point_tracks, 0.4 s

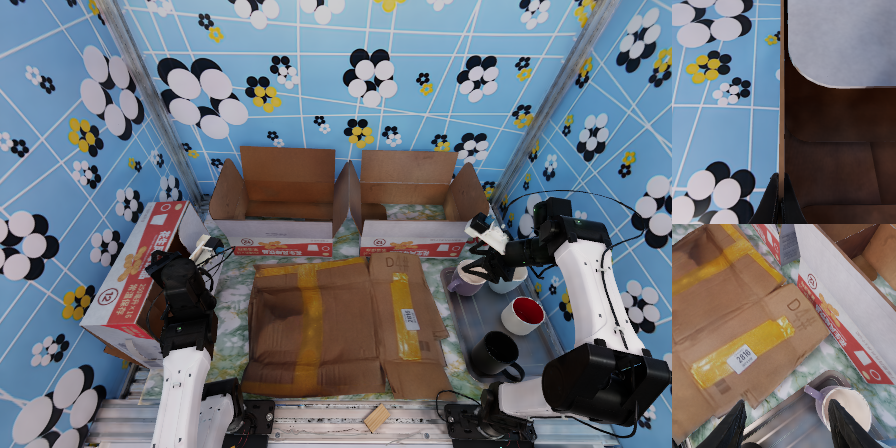R 325 86 744, -59 21 78, 52 -64 56, 58. L -393 70 688, -73 -48 49, 7 67 74, 3. Camera 886, 1 -64 -76
0: (525.2, 252.9, 0.650)
1: (467.3, 271.8, 0.722)
2: (476.3, 248.7, 0.766)
10: (184.6, 287.1, 0.629)
11: (160.6, 258.8, 0.696)
12: (155.5, 252.7, 0.679)

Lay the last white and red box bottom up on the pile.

0: (525.2, 252.9, 0.650)
1: (467.2, 272.0, 0.721)
2: (476.3, 248.7, 0.766)
10: (162.5, 275.7, 0.521)
11: (138.2, 243.5, 0.590)
12: (132.9, 236.2, 0.576)
